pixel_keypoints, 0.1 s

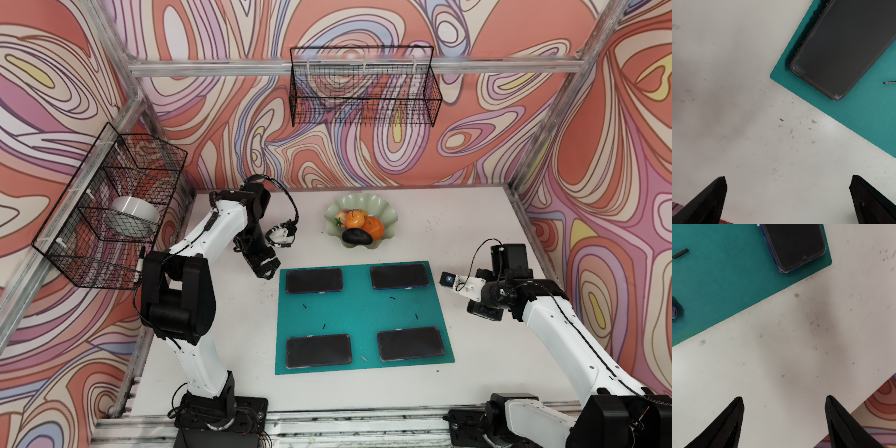R 345 175 845, -2 20 98, 33 -92 19, 59. L -200 105 907, 1 60 80, 60 63 -49, 87. Camera 888, -1 -62 -78

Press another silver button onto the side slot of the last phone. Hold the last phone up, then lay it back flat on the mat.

done
